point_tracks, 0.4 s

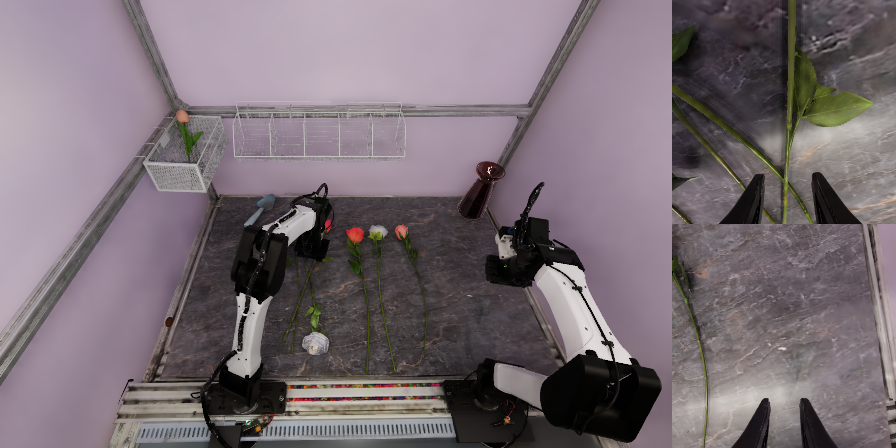R 436 140 801, 7 30 95, 99 13 -11, 24. L -79 121 982, -4 64 77, 97 20 -11, 35. Camera 866, 1 -66 -75
0: (516.8, 268.3, 0.686)
1: (485.7, 273.7, 0.803)
2: (502.4, 276.0, 0.798)
10: (311.7, 238.7, 0.890)
11: (320.4, 261.6, 0.979)
12: (304.7, 258.1, 0.985)

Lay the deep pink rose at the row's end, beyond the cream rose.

0: (516.7, 268.3, 0.686)
1: (485.6, 273.8, 0.803)
2: (502.4, 276.1, 0.798)
10: (311.7, 234.9, 0.886)
11: (322.9, 254.6, 0.983)
12: (307.2, 251.3, 0.991)
